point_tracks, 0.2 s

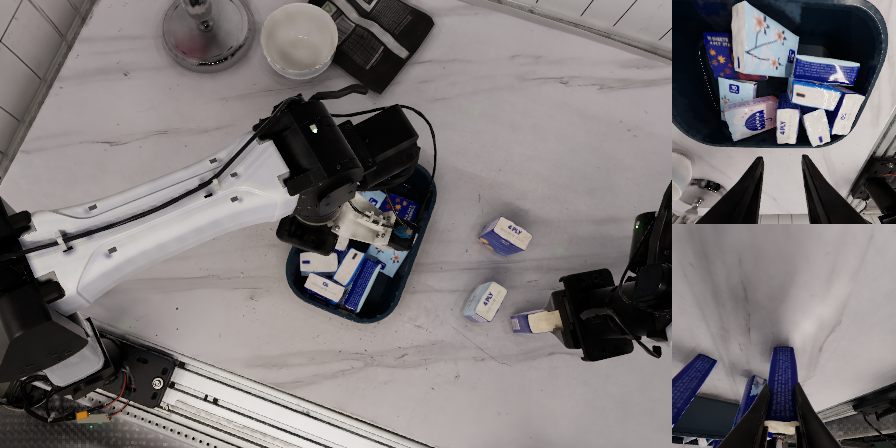R 298 130 681, -19 25 95, 18 96 -21, 20. L -23 -3 648, -2 22 97, -32 92 -22, 40. Camera 751, 0 -22 -98
0: (619.5, 312.4, 0.567)
1: (551.3, 305.0, 0.685)
2: (559.3, 334.1, 0.677)
10: (316.6, 196.2, 0.531)
11: (310.4, 243.4, 0.641)
12: (325.6, 201.0, 0.654)

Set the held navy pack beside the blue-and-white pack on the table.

0: (619.6, 312.3, 0.567)
1: (549.0, 296.6, 0.688)
2: (561.7, 342.4, 0.675)
10: (316.6, 196.2, 0.531)
11: (310.2, 243.8, 0.641)
12: (325.7, 200.6, 0.654)
